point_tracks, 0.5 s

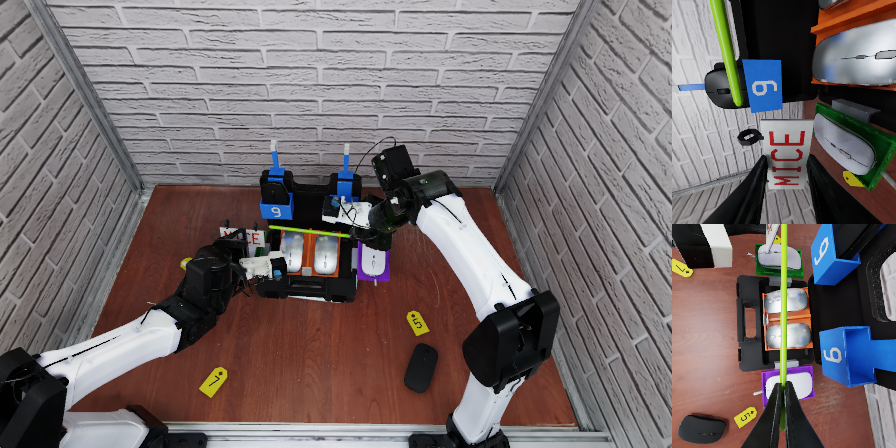R 41 23 797, -49 32 81, 14 -89 44, 5. L -208 38 832, 9 -56 82, -4 82 57, 43. Camera 881, 2 -63 -77
0: (389.5, 215.6, 0.699)
1: (354.5, 240.4, 0.791)
2: (355.9, 229.5, 0.802)
10: (223.8, 277.9, 0.733)
11: (243.3, 252.1, 0.850)
12: (240.5, 229.4, 0.814)

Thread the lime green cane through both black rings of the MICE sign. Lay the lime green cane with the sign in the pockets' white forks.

0: (383.9, 211.6, 0.709)
1: (349.8, 236.7, 0.800)
2: (350.5, 228.3, 0.809)
10: (224.1, 278.1, 0.734)
11: (243.3, 251.4, 0.849)
12: (240.8, 230.8, 0.816)
